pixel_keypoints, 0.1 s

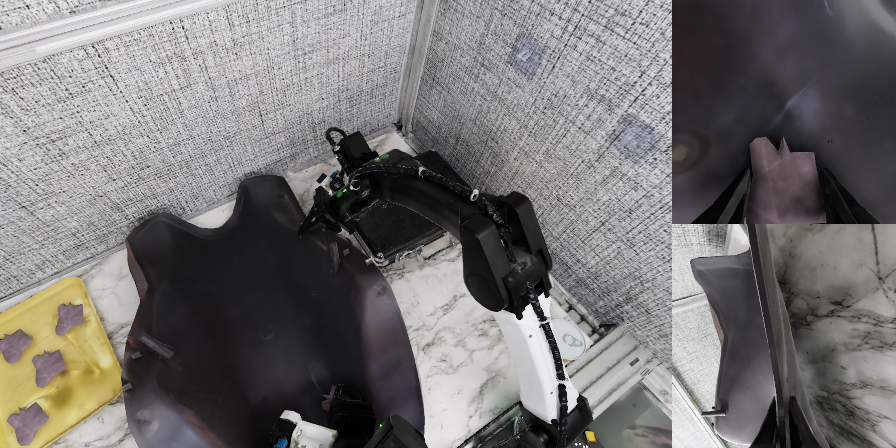R -64 16 749, -77 52 36, 62 49 61, 8. L 5 309 618, -17 -18 97, 20 -97 -15, 51. Camera 752, -1 -53 -85

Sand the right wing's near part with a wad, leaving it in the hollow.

R515463498466508498473515493 L530844451519735459516759456
